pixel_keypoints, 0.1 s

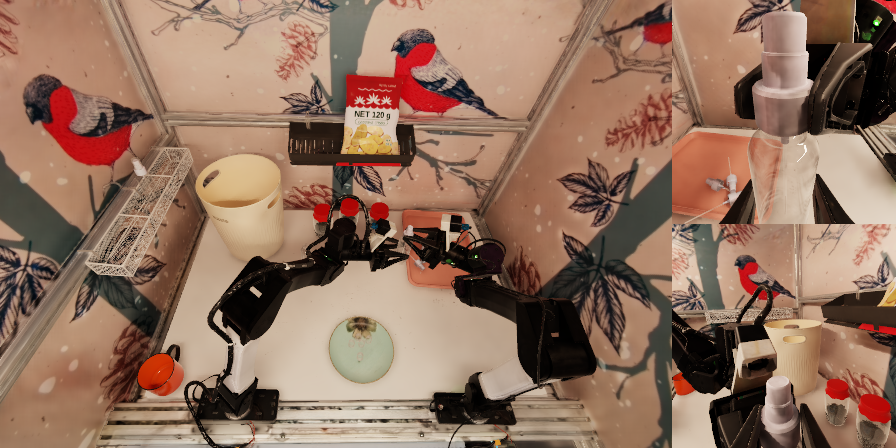R 191 30 776, -91 -40 6, 34 -68 65, 25. L 181 74 826, 99 1 10, 6 75 -66, 36. Camera 916, 3 -66 -75

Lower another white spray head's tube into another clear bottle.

R615548503571526511573514499 L523539500566547509564532491
